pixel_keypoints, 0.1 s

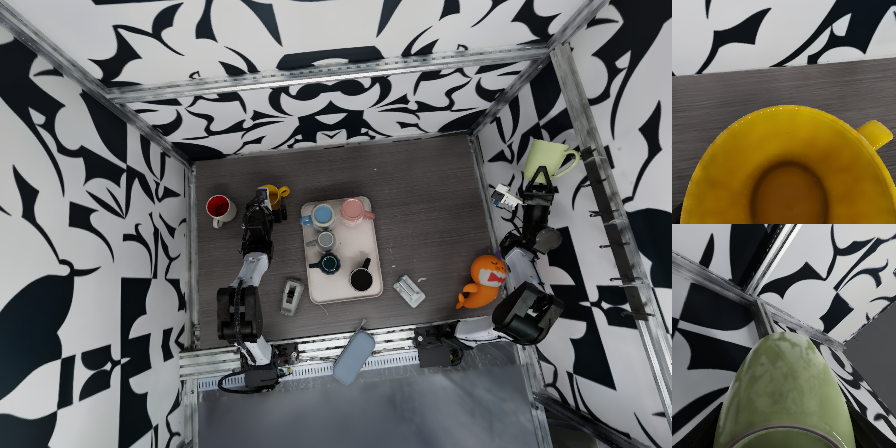R 558 -147 785, -4 -97 -25, -59 23 -78, 76. L -245 -90 1062, -1 -76 65, 100 1 3, 93. Camera 1088, 1 -19 -98

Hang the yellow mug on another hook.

R698483500704417496702421507 L429500500450464500417463500
